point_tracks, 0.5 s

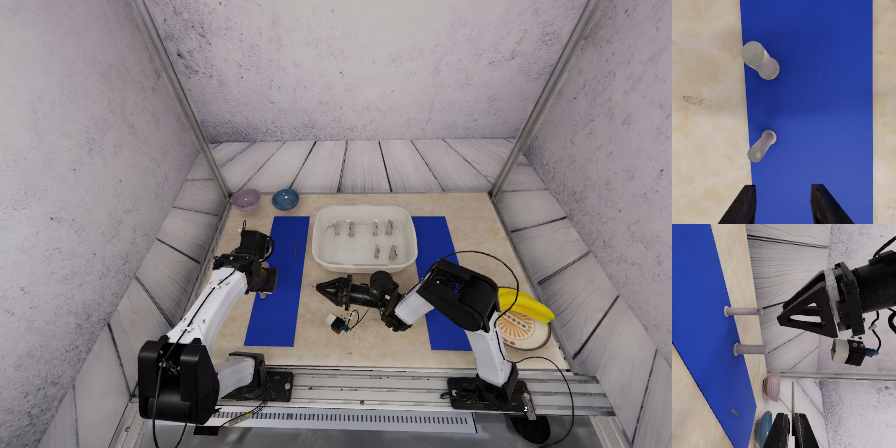R -44 187 820, -97 -13 19, -6 -67 -74, 2. L -219 177 847, -5 34 94, 99 11 1, 32. Camera 862, -4 -65 -76
0: (361.9, 295.5, 0.798)
1: (321.3, 290.1, 0.828)
2: (320.6, 286.3, 0.812)
10: (254.1, 276.6, 0.734)
11: (271.8, 283.9, 0.847)
12: (254.4, 282.1, 0.846)

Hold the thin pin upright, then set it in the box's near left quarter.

0: (361.9, 295.5, 0.798)
1: (321.3, 289.9, 0.827)
2: (320.6, 286.5, 0.813)
10: (252.9, 278.2, 0.753)
11: (265.2, 279.1, 0.873)
12: (248.0, 284.3, 0.860)
